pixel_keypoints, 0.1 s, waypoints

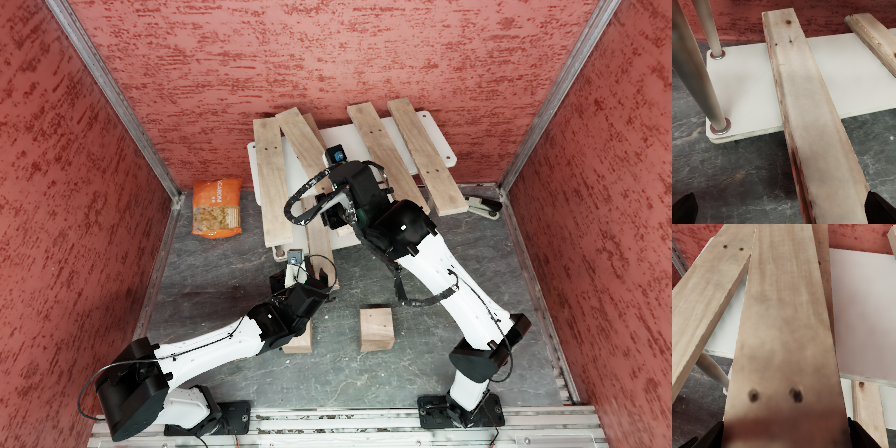R 0 -62 758, -33 -32 89, 91 -37 20, 65. L -85 125 916, 3 -46 89, 100 -3 -5, 92. Camera 1005, -2 -56 -83

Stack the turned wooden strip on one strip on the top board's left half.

R520472515486452518516439509 L482604526501559534455569518
